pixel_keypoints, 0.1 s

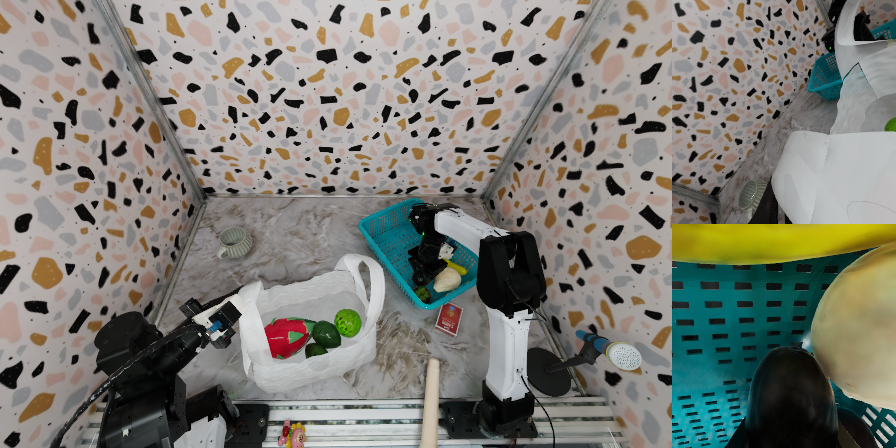R 271 165 859, 4 78 63, 51 53 -68, 42. L -184 131 528, 53 -52 67, 61 78 13, 6. Camera 794, 1 -64 -77

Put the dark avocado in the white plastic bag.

R599522413582552429595572439 L349677500408607499401596501
